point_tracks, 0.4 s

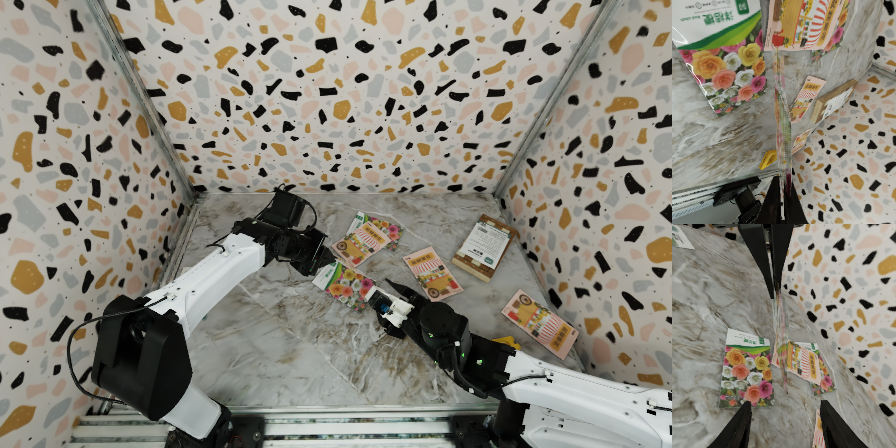R 106 153 662, -50 -42 76, 59 -81 -6, 49. L -10 82 717, 65 28 71, 44 -90 -5, 3. Camera 795, 1 -64 -77
0: (421.9, 328.7, 0.571)
1: (374.1, 304.3, 0.664)
2: (392.5, 279.8, 0.660)
10: (295.2, 246.6, 0.632)
11: (334.1, 253.3, 0.717)
12: (329.9, 261.8, 0.718)

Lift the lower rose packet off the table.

0: (419.9, 328.1, 0.571)
1: (373.5, 302.7, 0.665)
2: (392.6, 278.6, 0.661)
10: (298.8, 244.8, 0.634)
11: (338.7, 251.3, 0.715)
12: (335.0, 258.7, 0.717)
